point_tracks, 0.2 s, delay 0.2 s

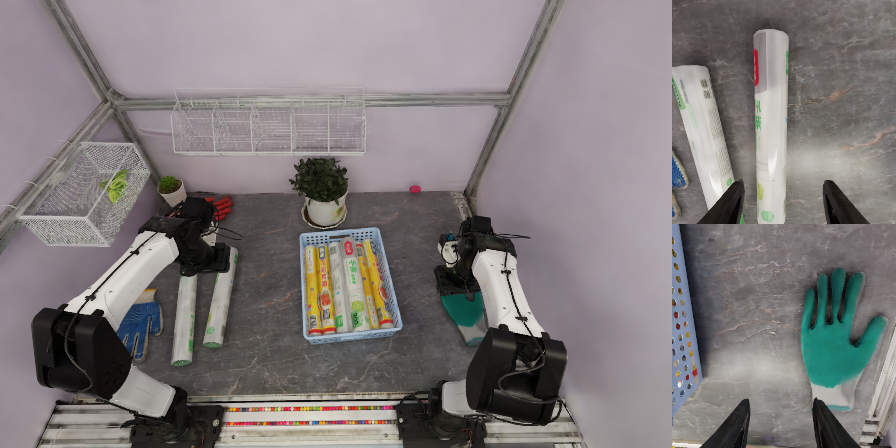R 289 164 820, -3 47 88, 99 -9 8, 46. L -318 113 838, 0 40 92, 100 -6 3, 59. Camera 879, 0 -63 -77
0: (466.0, 271.9, 0.714)
1: (435.6, 288.8, 0.817)
2: (460.3, 286.2, 0.822)
10: (197.5, 252.2, 0.728)
11: (230.5, 265.7, 0.839)
12: (200.4, 267.7, 0.836)

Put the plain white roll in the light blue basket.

0: (466.0, 271.9, 0.714)
1: (435.6, 288.8, 0.817)
2: (460.2, 286.3, 0.822)
10: (191.4, 254.0, 0.731)
11: (224.6, 269.4, 0.840)
12: (194.0, 270.7, 0.837)
